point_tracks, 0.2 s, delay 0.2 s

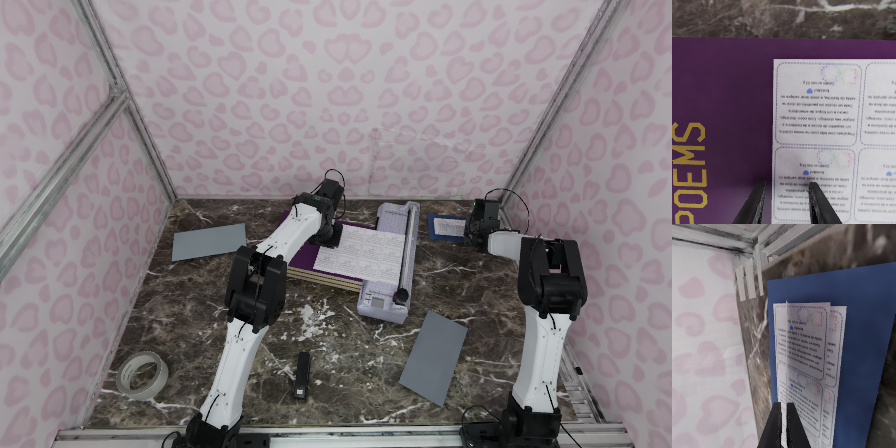R 438 7 1115, 23 -14 96, -10 98 16, 5. L -32 53 1019, 5 36 93, 97 19 -13, 32. Camera 889, 3 -65 -76
0: (479.3, 232.3, 0.999)
1: (473.9, 222.4, 1.113)
2: (472.6, 230.2, 1.117)
10: (321.1, 227.6, 0.907)
11: (333.6, 244.0, 1.016)
12: (316.4, 240.5, 1.022)

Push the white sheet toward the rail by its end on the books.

0: (484.3, 237.5, 0.953)
1: (478.4, 221.1, 1.063)
2: (476.0, 237.1, 1.073)
10: (333.5, 241.6, 0.922)
11: (343.6, 260.2, 1.025)
12: (327.5, 256.8, 1.033)
